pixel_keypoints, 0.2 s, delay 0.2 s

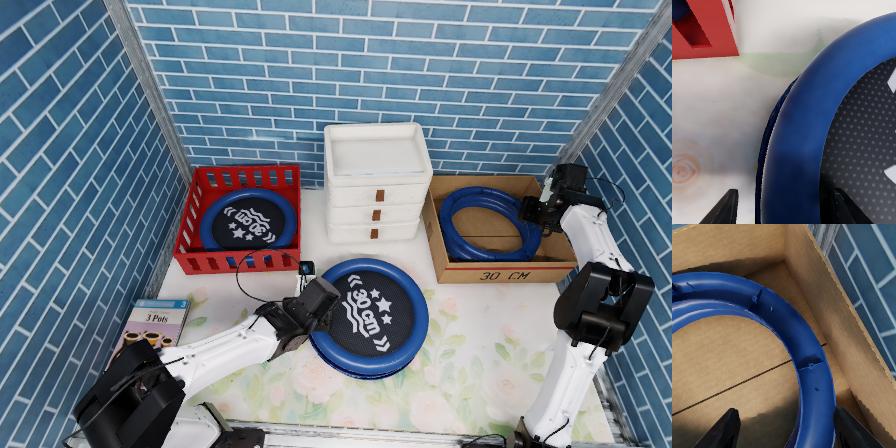R 543 -19 972, 21 8 97, 92 32 -23, 57. L -57 198 846, 10 1 99, 100 0 -10, 55. Camera 885, 3 -62 -79

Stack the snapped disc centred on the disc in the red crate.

R714481498682482499714496497 L467645515485626514470626511
